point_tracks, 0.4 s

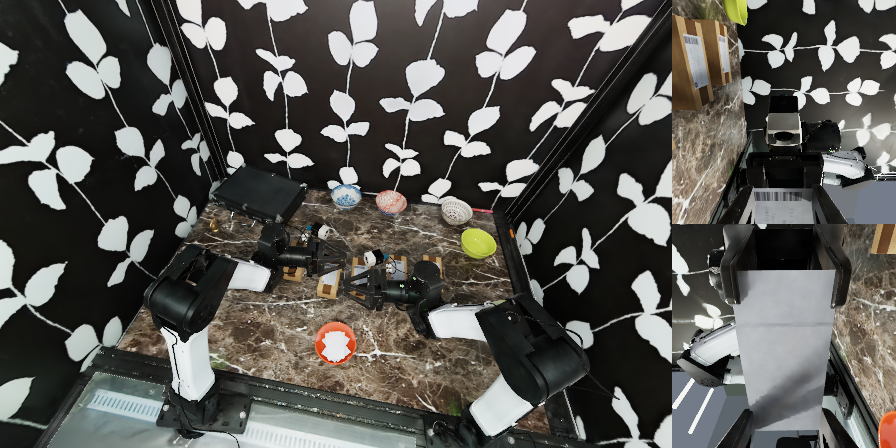R 28 156 683, -100 -7 3, -2 66 75, 40. L 14 95 735, 100 7 -2, 3 -65 -76, 40. Camera 797, 3 -64 -77
0: (396.7, 291.6, 0.680)
1: (348.0, 281.8, 0.661)
2: (346.7, 293.8, 0.706)
10: (295.9, 256.6, 0.737)
11: (341.8, 253.6, 0.713)
12: (340.7, 266.1, 0.758)

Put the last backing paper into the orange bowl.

0: (407.1, 287.7, 0.677)
1: (357.5, 289.0, 0.660)
2: (358.2, 298.4, 0.696)
10: (286.7, 252.3, 0.738)
11: (332.8, 254.1, 0.727)
12: (330.3, 264.0, 0.763)
